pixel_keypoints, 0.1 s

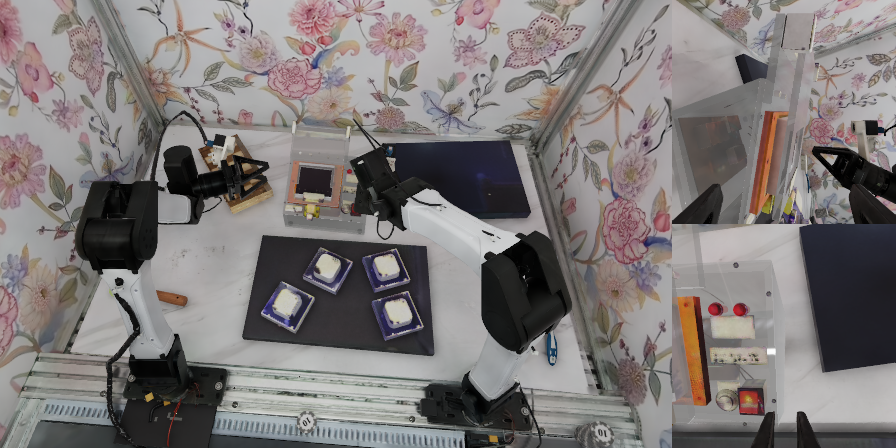R 90 -59 900, -1 -13 99, 99 16 3, 14. L -175 -120 941, 93 -26 28, 21 -27 -94, 83. Camera 865, 1 -55 -83

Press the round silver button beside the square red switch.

R561468476533456476567463480 L374436482426405471426431486
